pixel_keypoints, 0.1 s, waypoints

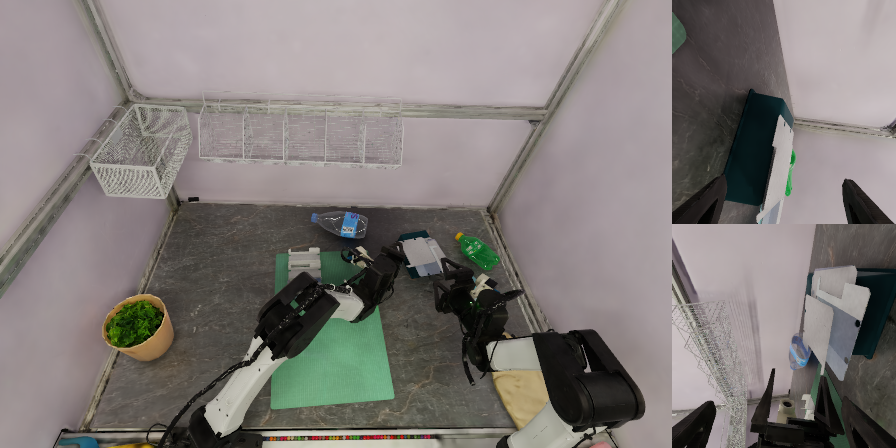R 283 134 898, -28 -62 74, -2 77 64, 92. L 171 97 986, 45 -45 77, 18 -80 -58, 81. Camera 881, 6 -66 -75

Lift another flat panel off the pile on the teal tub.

R630628500609551497600595503 L545584512563527503556558505
